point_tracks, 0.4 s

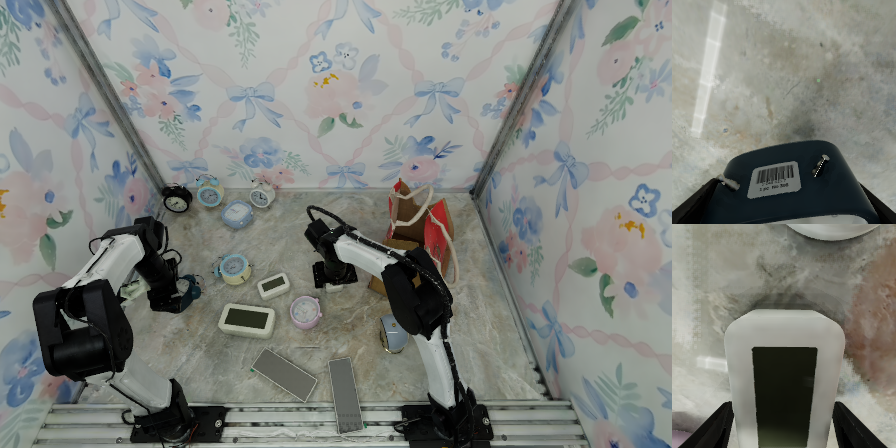R -5 173 957, -3 55 84, 98 -14 12, 71. L -432 190 865, -1 65 76, -40 -70 59, 86. Camera 877, 1 -63 -78
0: (335.3, 264.6, 0.856)
1: (318.9, 285.1, 0.951)
2: (349.2, 280.2, 0.962)
10: (155.1, 270.9, 0.774)
11: (171.9, 279.3, 0.897)
12: (175.9, 312.5, 0.833)

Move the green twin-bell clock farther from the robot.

0: (335.2, 264.6, 0.856)
1: (318.9, 285.1, 0.951)
2: (349.2, 280.1, 0.962)
10: (160.9, 276.8, 0.807)
11: (175.2, 285.2, 0.925)
12: (183.3, 311.9, 0.876)
